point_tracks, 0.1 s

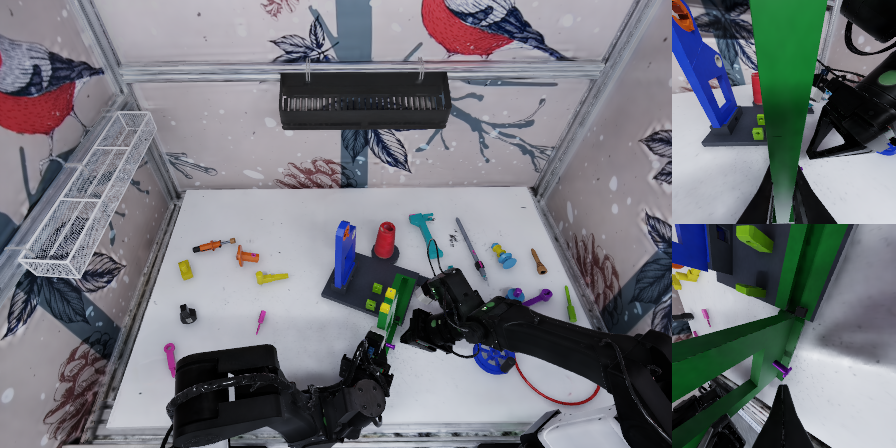R 152 251 843, -56 41 73, 82 43 38, 0. L 88 246 801, 39 -56 73, 92 29 -26, 16. Camera 876, 0 -65 -76
0: (447.5, 327.3, 0.756)
1: (402.0, 337.4, 0.839)
2: (408.8, 340.4, 0.847)
10: (358.5, 393.5, 0.714)
11: (386.7, 345.8, 0.797)
12: (370.3, 339.3, 0.806)

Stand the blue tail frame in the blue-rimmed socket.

0: (447.5, 327.3, 0.756)
1: (402.0, 337.5, 0.839)
2: (408.8, 340.5, 0.847)
10: (360.9, 393.9, 0.712)
11: (385.3, 344.6, 0.797)
12: (376.1, 340.9, 0.802)
